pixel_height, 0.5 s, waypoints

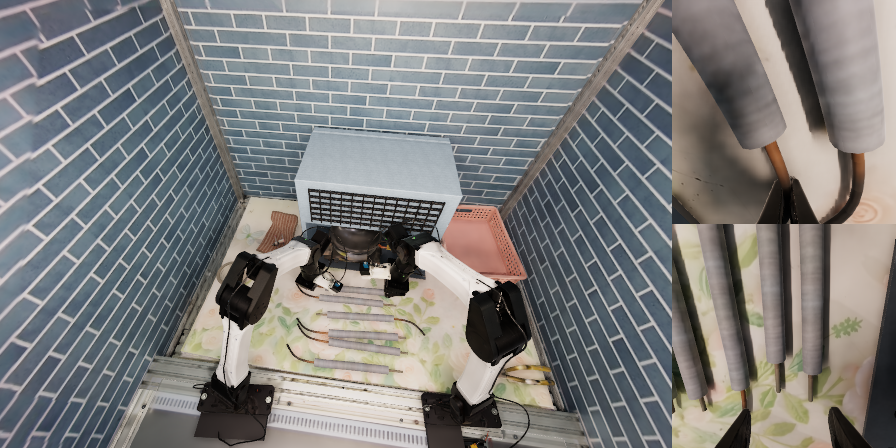R 171 797 398, -19 98 1, 14 2 99, 51. L -82 888 455, 2 100 5, -44 5 -89, 5. Camera 906, 0 77 64, 100 0 0

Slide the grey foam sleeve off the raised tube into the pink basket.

R389287108500501500501 L316280069502504496495
